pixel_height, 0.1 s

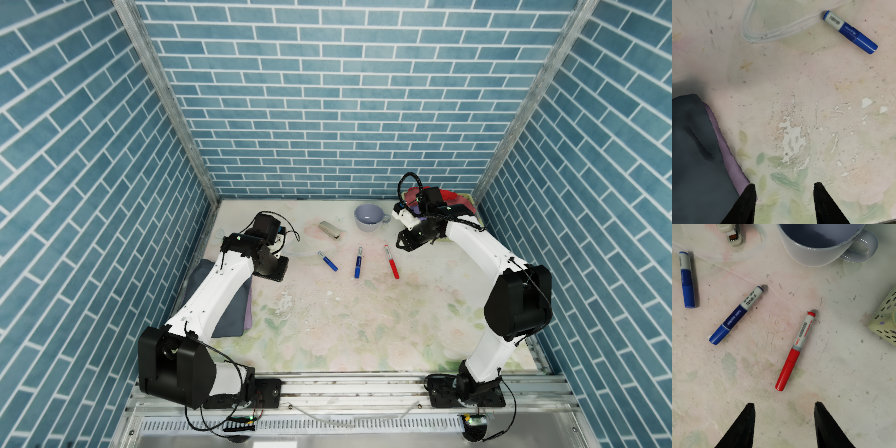R 234 729 530, -30 90 31, 82 7 56, 41. L -165 720 413, 8 95 31, 97 0 -24, 42. Camera 895, 1 77 64, 100 -2 0

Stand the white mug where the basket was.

R421247199502531492501 L276271175500500500501
